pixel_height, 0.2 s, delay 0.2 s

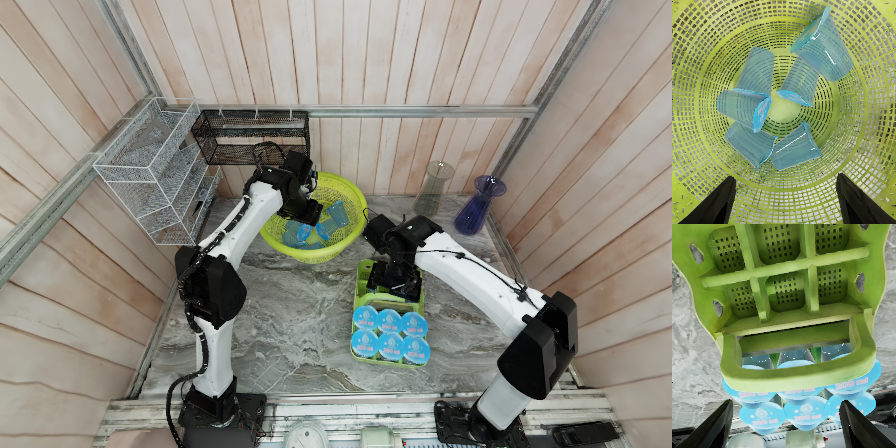R 139 641 297, 0 100 -1, 95 0 -31, 75. L -93 605 527, 15 91 38, 93 1 -37, 72. Camera 799, 0 77 64, 100 0 0

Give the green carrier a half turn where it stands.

R394291165500559499501 L305217194500500500499
